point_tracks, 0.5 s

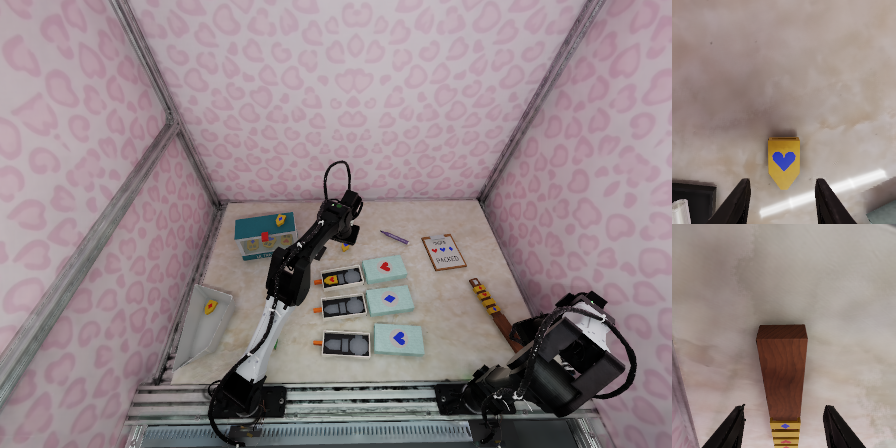R 540 320 814, -5 47 88, -96 21 -17, 52. L 34 56 1039, 11 36 93, 95 24 -21, 44. Camera 893, 0 -64 -77
0: (551.4, 328.2, 0.709)
1: (531.9, 330.6, 0.820)
2: (510.8, 337.4, 0.809)
10: (342.3, 227.8, 0.928)
11: (353.6, 241.3, 1.032)
12: (337.1, 236.9, 1.046)

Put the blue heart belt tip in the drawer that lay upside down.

0: (551.5, 328.1, 0.709)
1: (531.9, 330.6, 0.820)
2: (510.9, 337.3, 0.808)
10: (342.5, 230.6, 0.941)
11: (353.8, 243.6, 1.045)
12: (337.3, 239.2, 1.059)
